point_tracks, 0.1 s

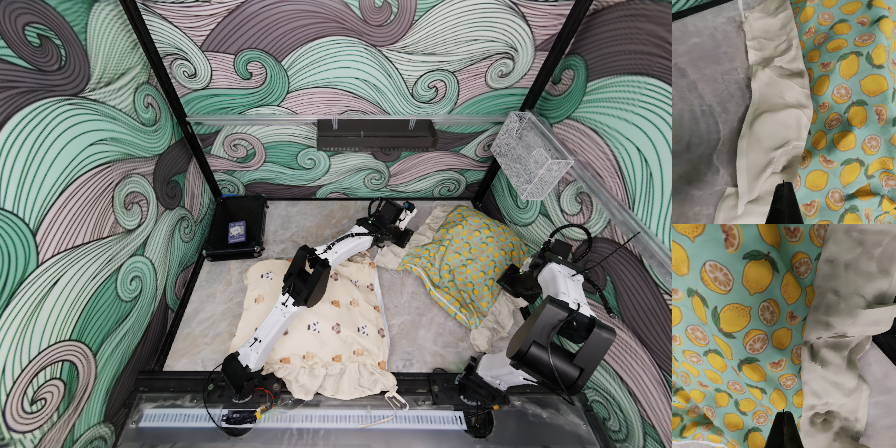R 515 194 836, 5 35 94, 72 64 -28, 0. L 256 43 984, 68 12 72, 63 40 -67, 0. Camera 866, -1 -66 -75
0: (529.4, 281.6, 0.724)
1: (502.6, 285.3, 0.839)
2: (508.4, 290.0, 0.833)
10: (389.3, 232.6, 0.897)
11: (409.8, 237.1, 0.977)
12: (405.3, 234.7, 0.990)

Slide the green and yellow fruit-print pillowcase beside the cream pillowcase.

0: (531.3, 286.1, 0.728)
1: (504.6, 290.2, 0.842)
2: (510.3, 295.1, 0.836)
10: (391.2, 236.8, 0.915)
11: (410.2, 242.0, 0.996)
12: (405.7, 239.6, 1.010)
